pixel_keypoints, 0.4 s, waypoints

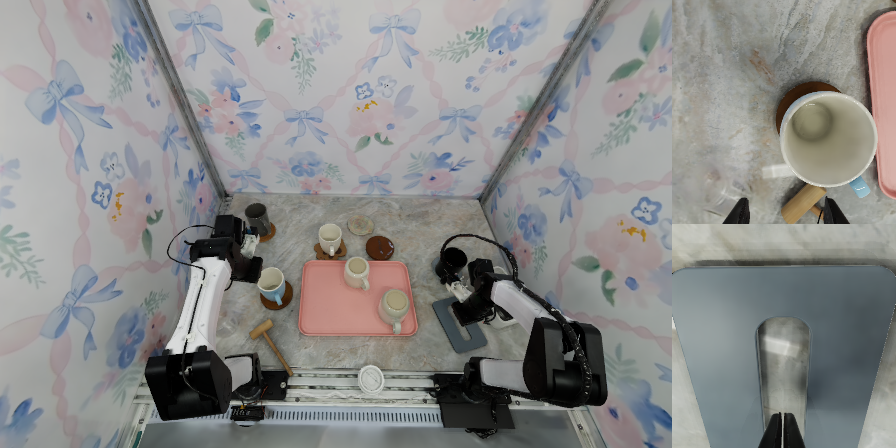R 398 301 878, -1 62 79, 96 -21 18, 4. L -245 142 802, 4 35 94, 99 11 -8, 39. Camera 902, 1 -63 -78

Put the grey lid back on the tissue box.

R637623524620646521624645519 L401560500427575500405570501
